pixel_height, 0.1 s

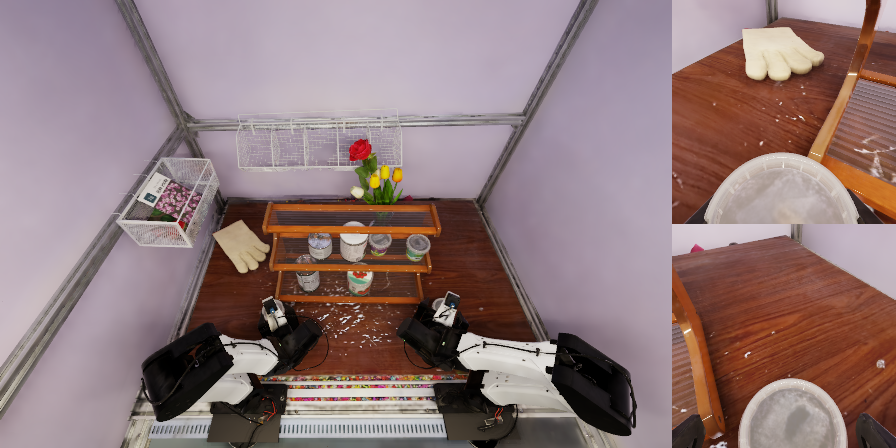R 313 810 346, 42 36 83, 89 2 -46, 92. L -205 837 352, -44 32 84, 88 0 47, 64. Camera 891, -1 77 64, 100 1 0

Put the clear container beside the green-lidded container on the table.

R434308096500492498501 L269313055504496505490
